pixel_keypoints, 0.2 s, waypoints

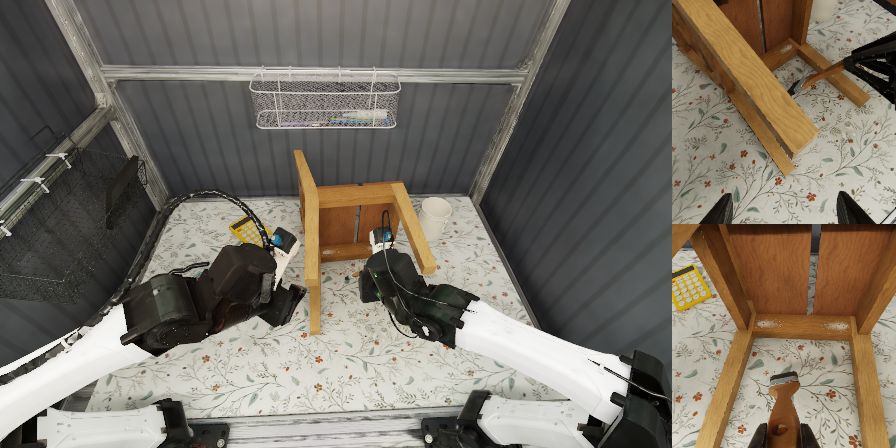R 78 100 706, -24 -23 94, 97 -11 22, 18. L -90 115 595, 41 -2 91, 84 40 -36, 58. Camera 805, 2 -68 -73

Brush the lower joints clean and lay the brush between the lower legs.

R545582547522551542530550536 L409614498467605500438577497
